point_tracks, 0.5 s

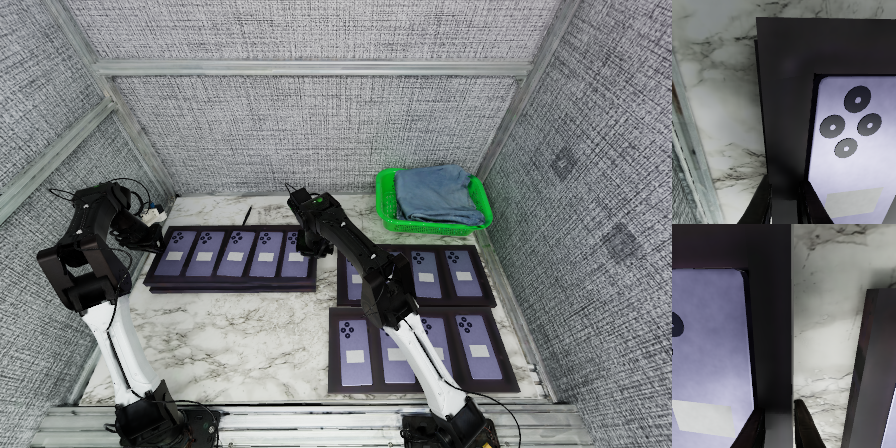R -67 93 865, -12 52 85, 99 9 8, 19. L -545 79 883, 15 57 81, 99 -6 -13, 20. Camera 800, 0 -64 -77
0: (316.1, 235.4, 0.763)
1: (307.3, 254.2, 0.863)
2: (320.4, 255.3, 0.866)
10: (131.2, 227.9, 0.786)
11: (165.3, 249.2, 0.880)
12: (153.6, 249.9, 0.886)

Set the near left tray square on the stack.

0: (315.6, 236.6, 0.772)
1: (308.6, 255.2, 0.872)
2: (317.8, 255.9, 0.874)
10: (131.7, 228.2, 0.788)
11: (163.2, 249.8, 0.883)
12: (154.8, 250.2, 0.887)
